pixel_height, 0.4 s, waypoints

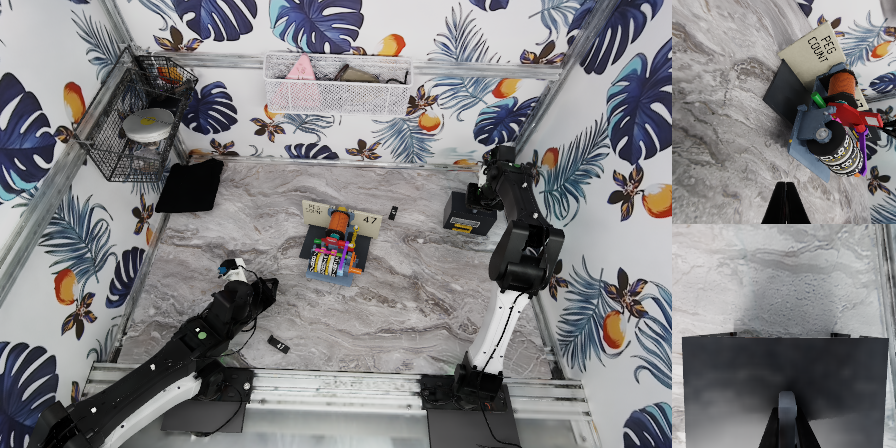R 438 827 637, 8 93 35, 98 0 -22, 10. L -141 815 373, 41 49 77, 64 -76 14, 0. Camera 936, 2 83 56, 100 -2 0

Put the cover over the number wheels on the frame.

R479201135499500500490 L274283121
